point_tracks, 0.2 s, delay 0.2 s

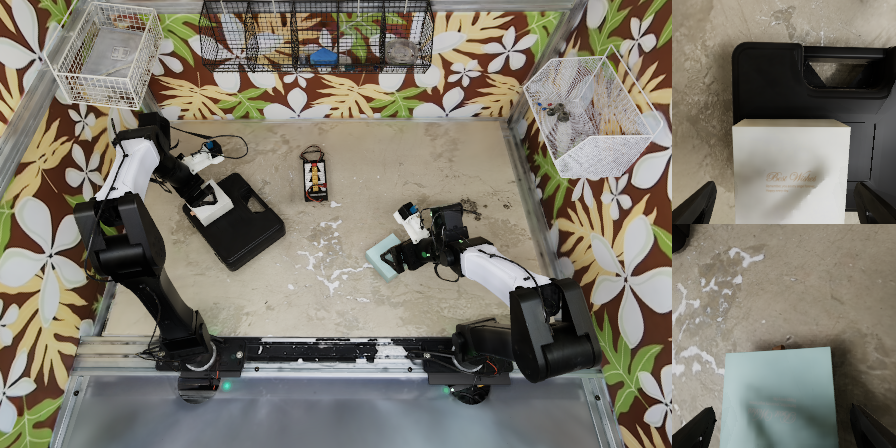R 156 67 963, -55 7 83, 77 -33 54, 94. L -340 -87 975, 26 29 92, 66 64 -39, 94. Camera 928, -2 -49 -87
0: (434.2, 250.0, 0.863)
1: (381.8, 259.1, 0.932)
2: (412.8, 242.3, 0.993)
10: (171.9, 170.1, 0.865)
11: (214.9, 203.7, 0.953)
12: (191.3, 176.5, 0.998)

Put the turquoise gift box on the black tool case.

0: (431.4, 251.5, 0.870)
1: (379.4, 259.6, 0.940)
2: (410.5, 242.3, 1.001)
10: (146.5, 177.0, 0.803)
11: (196.6, 209.2, 0.894)
12: (168.1, 183.2, 0.935)
